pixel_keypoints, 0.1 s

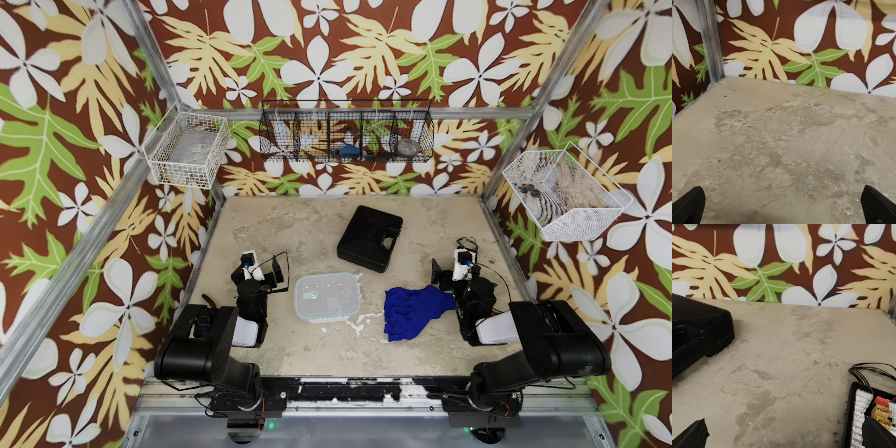R 359 119 874, -4 -64 77, 100 -8 -2, 92. L -243 121 870, -17 -66 74, 98 -18 6, 92. Camera 864, -1 -63 -78

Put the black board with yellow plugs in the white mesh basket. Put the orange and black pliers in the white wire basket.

R626602506595561514629559513 L421608503439560513406571510
